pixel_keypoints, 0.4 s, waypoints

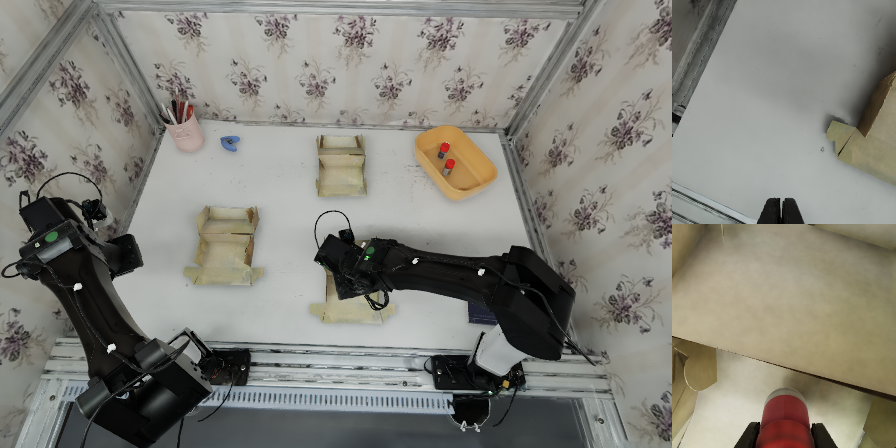R 40 142 826, -8 27 96, 97 -21 14, 25. L -426 77 713, -17 15 97, 91 -34 22, 0. Camera 832, 1 -51 -86

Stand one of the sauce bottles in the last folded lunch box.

R523581512509594511524588509 L264551500298554500287559500
